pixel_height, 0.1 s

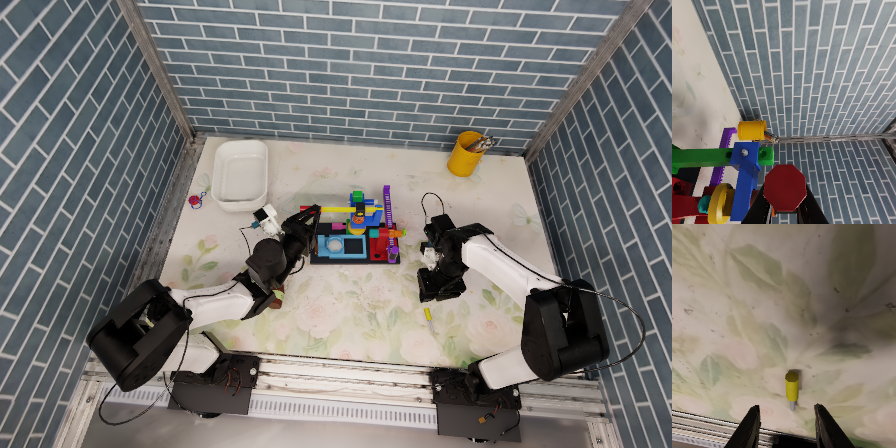R 258 851 291, -10 98 -16, 99 11 11, 38. L -33 696 441, 48 -1 88, 2 -100 -2, 17. Camera 911, 2 86 51, 100 -2 0

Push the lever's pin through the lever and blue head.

R431300061489496485495 L315213215500500500486
